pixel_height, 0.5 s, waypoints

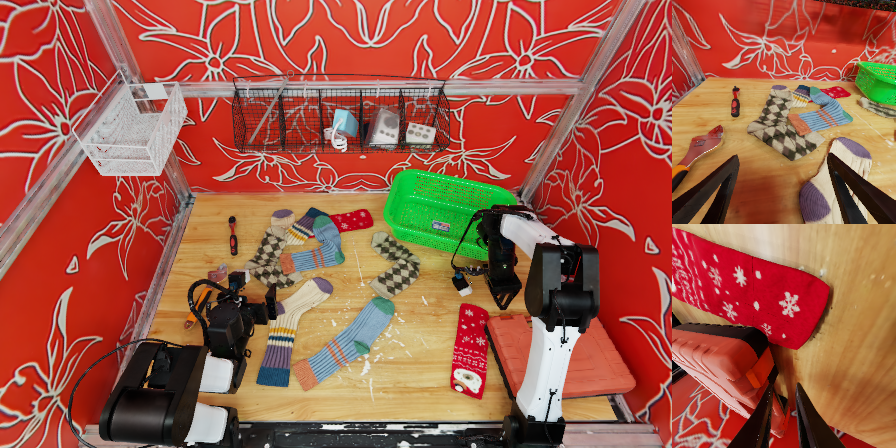R 417 827 443, 18 90 -41, 10 39 91, 21. L -208 785 464, 11 25 96, 99 -7 -9, 92. Camera 875, -1 76 65, 100 1 0

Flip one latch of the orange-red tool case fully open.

R505306062498500501498
